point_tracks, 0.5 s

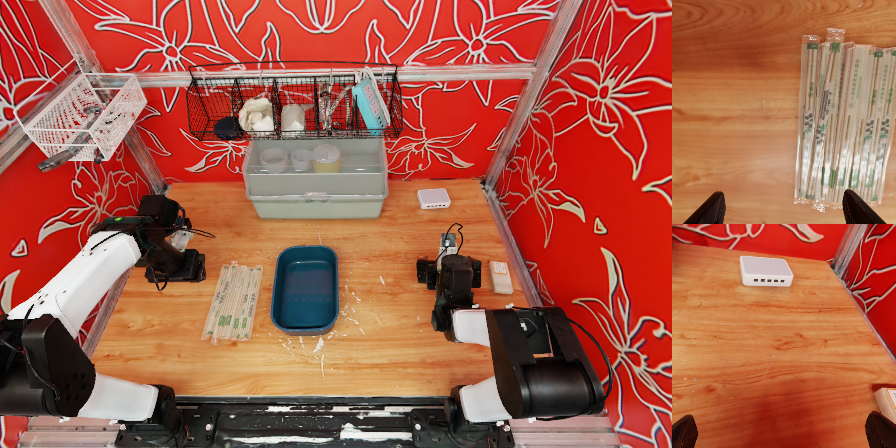R 289 95 855, 26 -41 87, 95 -2 -30, 97. L -354 125 787, 2 47 88, 100 -2 -1, 72. Camera 805, -2 -65 -76
0: (449.0, 287.0, 0.750)
1: (423.9, 260.1, 0.872)
2: (471.5, 260.7, 0.837)
10: (163.8, 257.5, 0.681)
11: (206.9, 276.0, 0.786)
12: (168.8, 276.6, 0.787)

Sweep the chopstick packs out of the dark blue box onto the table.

0: (449.0, 286.9, 0.750)
1: (423.9, 260.0, 0.872)
2: (471.6, 260.7, 0.837)
10: (161.9, 255.8, 0.675)
11: (206.1, 273.7, 0.781)
12: (167.6, 274.4, 0.782)
